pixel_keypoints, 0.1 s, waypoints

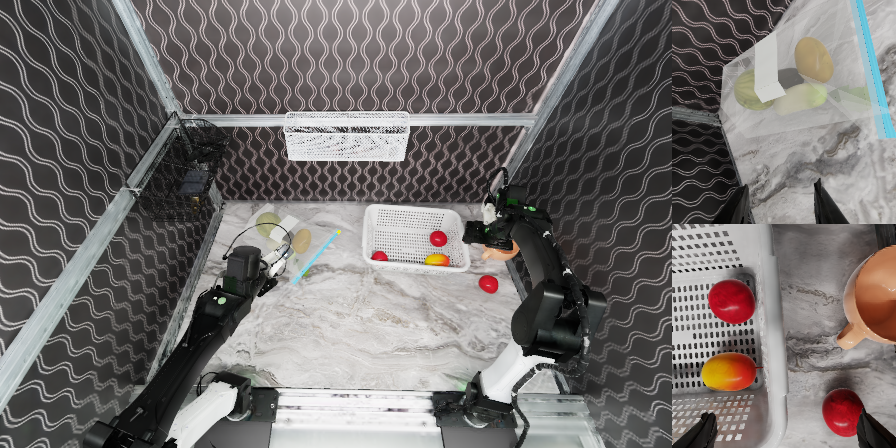R 442 50 863, 7 26 96, 98 16 -11, 84. L -199 109 778, 2 -25 97, 63 76 18, 40. Camera 884, -1 -64 -77

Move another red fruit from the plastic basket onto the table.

R635493549611503551645526515 L415586500437571501421544500
